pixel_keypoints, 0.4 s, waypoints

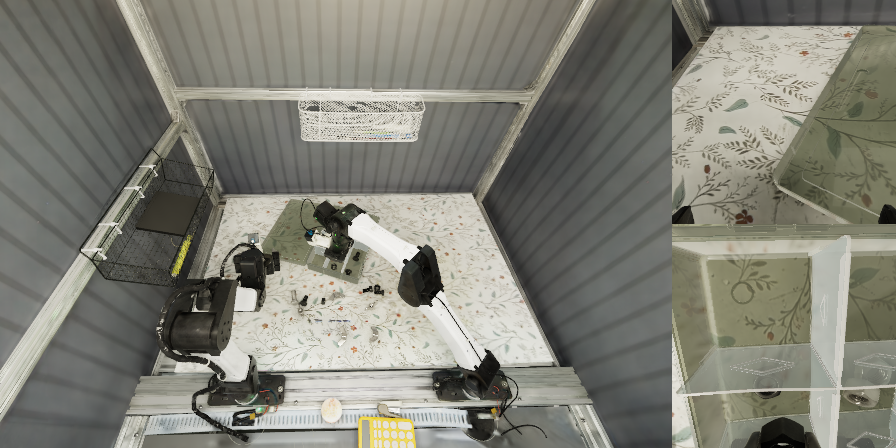R -1 113 950, -11 53 84, 36 -77 53, 20. L -268 101 947, -20 -42 88, 98 -8 19, 94. Camera 877, 0 -64 -77

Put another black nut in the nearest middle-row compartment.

R503531519499559520500552509 L421574500440541500406546500
